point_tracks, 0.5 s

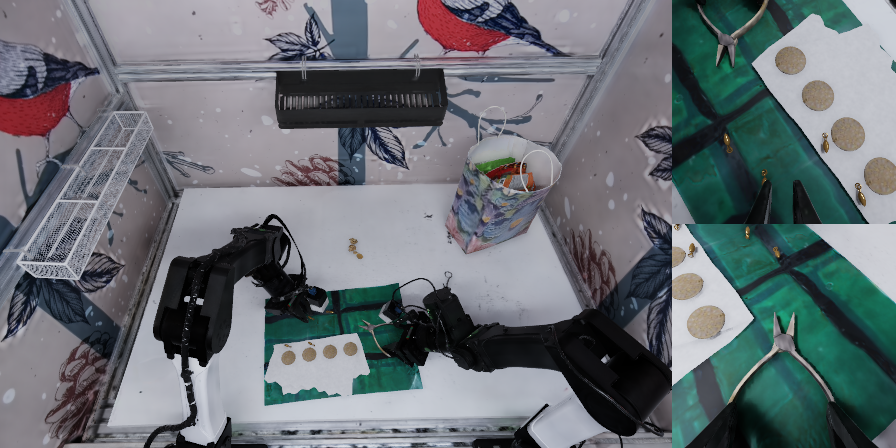R 134 265 906, -63 20 75, 46 -68 57, 64. L -71 215 911, 52 72 45, -46 69 -57, 16. Camera 886, -1 -64 -77
0: (435.5, 338.3, 0.816)
1: (386.4, 352.9, 0.882)
2: (399.9, 322.6, 0.930)
10: (275.7, 281.7, 0.857)
11: (302.0, 321.5, 0.901)
12: (309.7, 308.9, 0.921)

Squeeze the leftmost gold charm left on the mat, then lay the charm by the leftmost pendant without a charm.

0: (435.3, 338.0, 0.816)
1: (386.0, 352.8, 0.882)
2: (399.7, 322.1, 0.930)
10: (274.8, 275.5, 0.872)
11: (300.4, 315.2, 0.916)
12: (308.2, 302.7, 0.937)
